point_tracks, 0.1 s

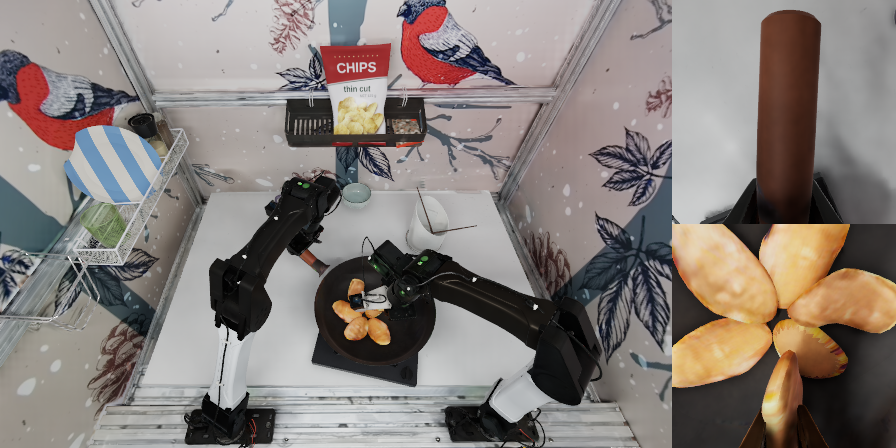R 137 210 816, -11 49 87, -13 -87 47, 18. L -108 61 866, -28 46 84, 59 -61 53, 31. Camera 884, -1 -64 -77
0: (403.2, 292.0, 0.712)
1: (390.9, 313.5, 0.807)
2: (387.8, 298.9, 0.824)
10: (305.0, 226.7, 0.765)
11: (302.4, 240.5, 0.879)
12: (290.0, 252.7, 0.853)

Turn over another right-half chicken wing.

0: (407.1, 286.8, 0.730)
1: (394.9, 319.9, 0.801)
2: (394.9, 309.3, 0.824)
10: (304.9, 226.7, 0.764)
11: (301.6, 241.3, 0.877)
12: (290.8, 251.9, 0.854)
